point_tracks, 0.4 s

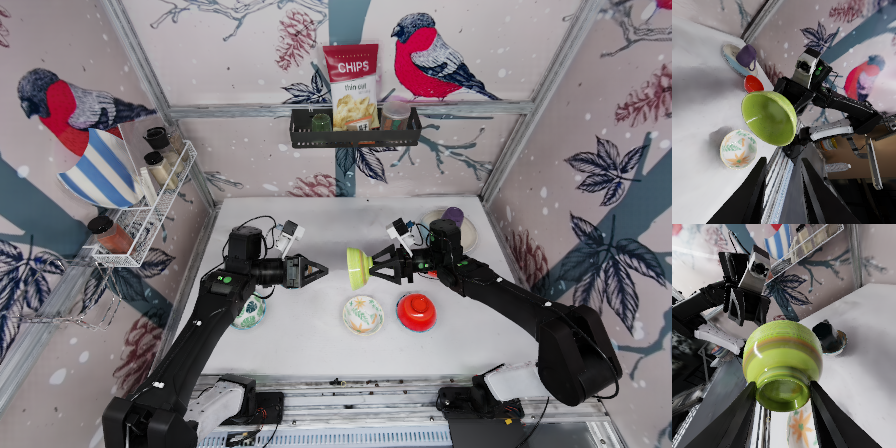R 98 107 735, -99 13 11, 6 -32 95, 51. L -38 110 681, 94 3 33, 33 -8 -94, 32. Camera 881, -1 -65 -76
0: (422.1, 260.6, 0.722)
1: (375.2, 272.5, 0.702)
2: (373.4, 259.8, 0.769)
10: (268.4, 271.8, 0.642)
11: (323.3, 271.2, 0.657)
12: (317.2, 269.8, 0.705)

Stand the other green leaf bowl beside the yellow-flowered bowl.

0: (421.0, 260.6, 0.702)
1: (373.4, 279.0, 0.709)
2: (375.0, 265.9, 0.767)
10: (256.7, 281.1, 0.645)
11: (307.8, 289.3, 0.692)
12: (297.9, 284.3, 0.734)
